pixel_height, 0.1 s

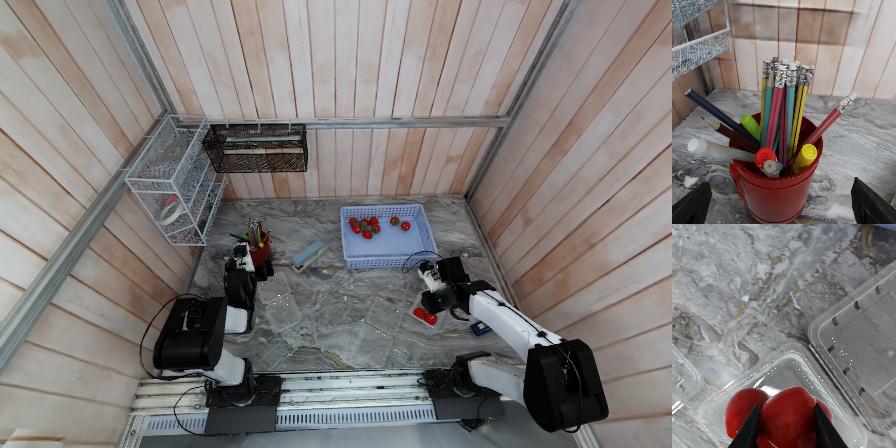R 296 845 363, -14 94 32, 94 3 34, 34. L -282 770 492, -10 17 98, 99 -4 10, 94. Camera 900, 0 78 63, 100 1 0

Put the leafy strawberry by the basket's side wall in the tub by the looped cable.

R427299050502500500497 L253255130
